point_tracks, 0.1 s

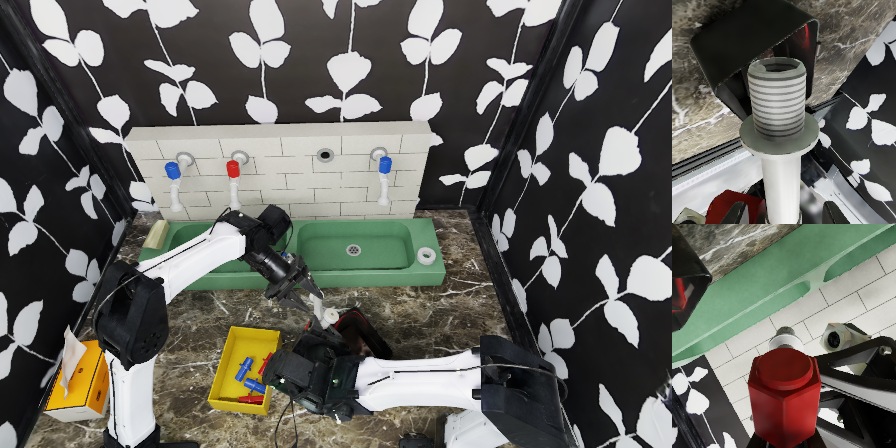R -36 206 771, -6 -44 90, -86 -43 -27, 21. L -54 168 811, 70 67 23, 71 -68 -19, 39. Camera 889, 0 -67 -74
0: (320.4, 368.5, 0.663)
1: (327.4, 326.6, 0.777)
2: (310.3, 319.6, 0.766)
10: (270.7, 265.0, 0.783)
11: (321.0, 291.9, 0.805)
12: (302.0, 309.2, 0.816)

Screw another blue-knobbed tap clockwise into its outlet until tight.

0: (319.8, 368.0, 0.663)
1: (322.3, 324.0, 0.773)
2: (313.9, 320.5, 0.767)
10: (252.4, 256.4, 0.776)
11: (304.0, 282.8, 0.800)
12: (285.0, 300.6, 0.812)
